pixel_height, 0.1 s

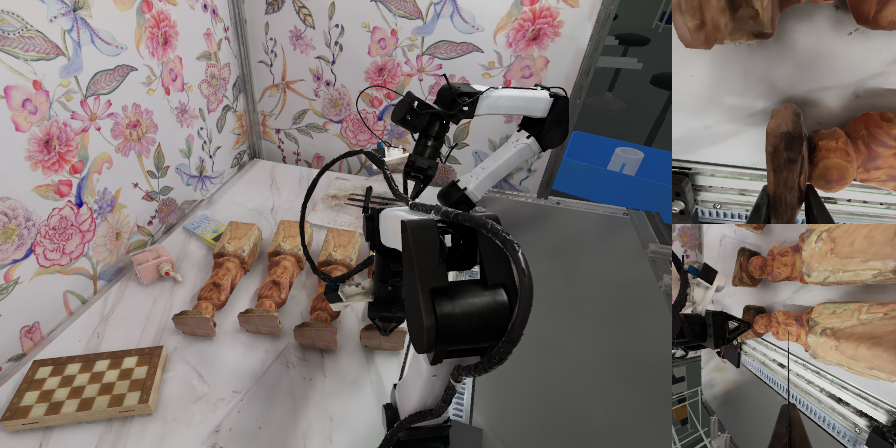R 154 475 729, -35 74 -58, 12 65 75, 1. L 86 602 489, 1 100 0, 16 0 99, 24. Camera 675, -1 59 80, 100 1 0

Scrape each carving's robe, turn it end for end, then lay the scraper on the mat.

R398205208501487497499 L386325073500500500476
